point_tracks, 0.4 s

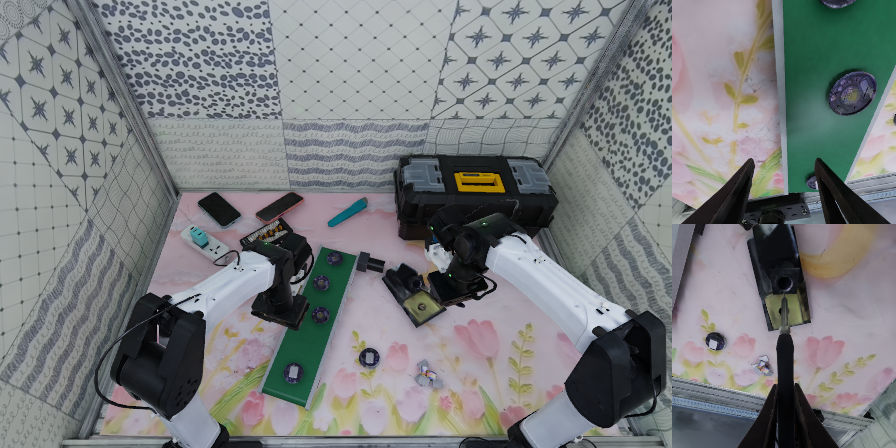R 236 162 807, -2 59 81, 95 -24 20, 14. L -119 221 857, -1 64 76, 94 27 -22, 60. Camera 887, 0 -64 -77
0: (463.2, 272.6, 0.710)
1: (439.4, 302.0, 0.803)
2: (453.7, 297.5, 0.810)
10: (277.6, 294.8, 0.765)
11: (299.6, 327.1, 0.848)
12: (267.7, 315.7, 0.865)

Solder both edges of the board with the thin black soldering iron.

0: (460.0, 270.8, 0.720)
1: (439.6, 298.9, 0.816)
2: (447.9, 296.4, 0.820)
10: (277.6, 294.8, 0.765)
11: (299.4, 327.0, 0.848)
12: (267.8, 315.8, 0.865)
